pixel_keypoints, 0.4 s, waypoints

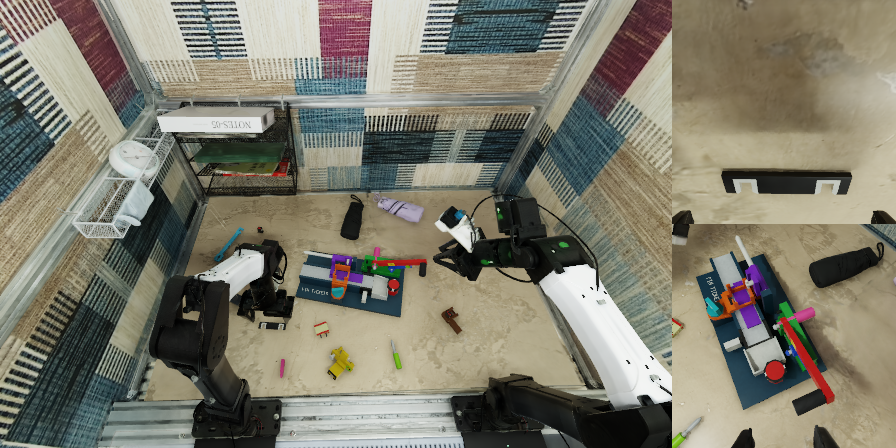R 243 70 711, -59 10 80, 60 -61 51, 32. L -183 260 853, 0 77 64, 100 4 -4, 89. Camera 863, -1 -63 -78

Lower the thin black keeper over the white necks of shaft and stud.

R656543500599559497610533502 L430610522457650520416646522
